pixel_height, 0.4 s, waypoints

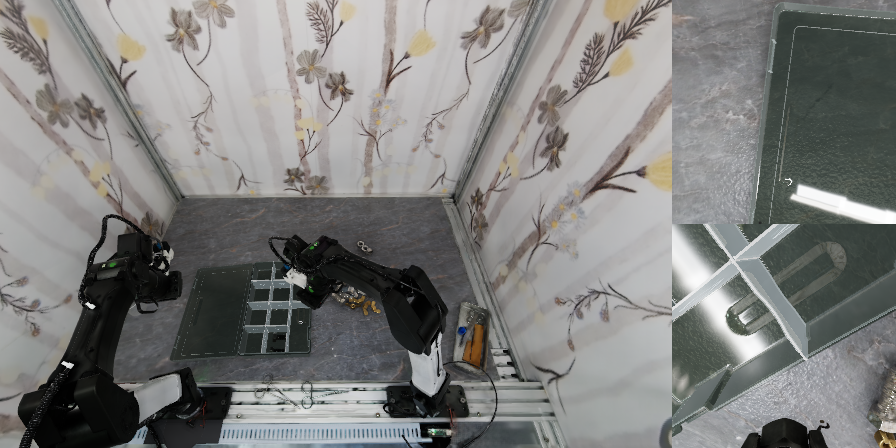R -63 789 364, -11 99 -3, 55 9 83, 20. L -441 725 366, -5 95 32, 99 0 17, 20. Camera 887, 0 77 64, 100 0 0

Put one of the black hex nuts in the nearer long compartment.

R299323107511437513480 L174291162500500500499
